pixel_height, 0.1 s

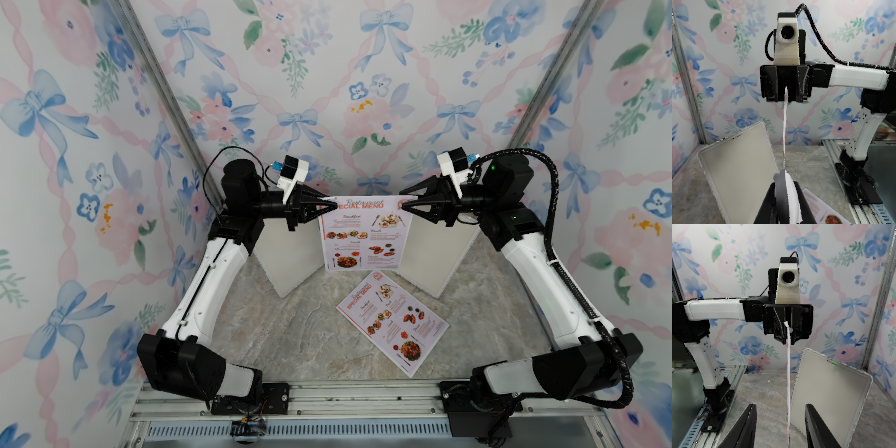R 140 414 404, -100 0 -2, -2 2 100, 32. L -18 431 410, 100 0 0, 0 -2 -100, 8. Camera 885, -1 77 64, 100 2 0

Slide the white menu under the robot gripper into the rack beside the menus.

R405199469500502500499 L331204454500500500492
